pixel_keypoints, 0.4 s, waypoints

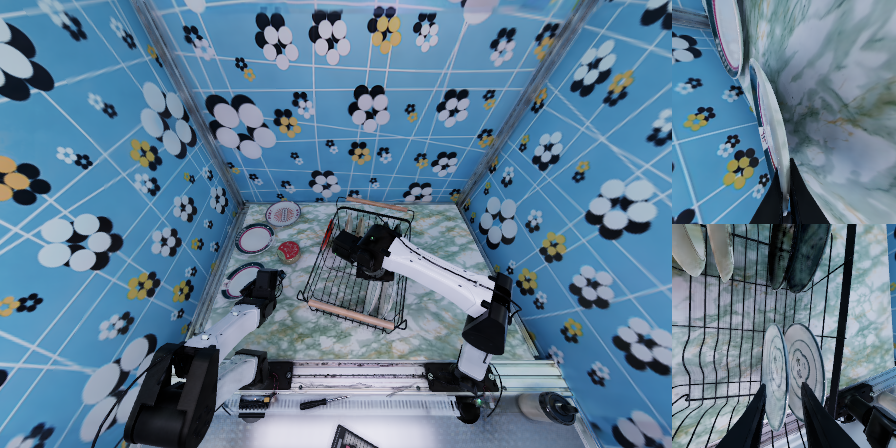R 131 150 653, 27 35 90, 95 2 -30, 34. L -309 244 768, -57 4 82, 48 83 29, 6. Camera 798, 0 -64 -77

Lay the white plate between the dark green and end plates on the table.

R538563498535572497552575496 L424608497416596494413592496
